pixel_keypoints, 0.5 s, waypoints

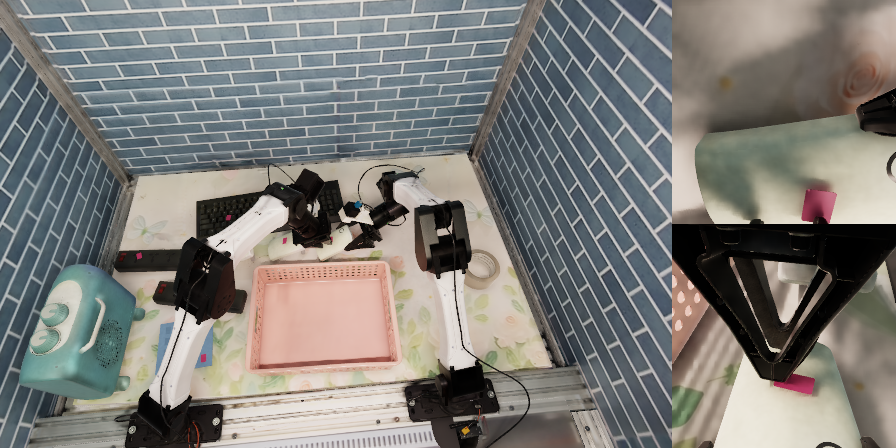R 26 37 1013, -82 50 27, -30 -78 54, 65. L -31 50 993, 41 46 79, 91 -32 -28, 23. Camera 904, -1 -57 -82

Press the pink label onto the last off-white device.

R546487500514537502505504498 L466494493496519495479527498
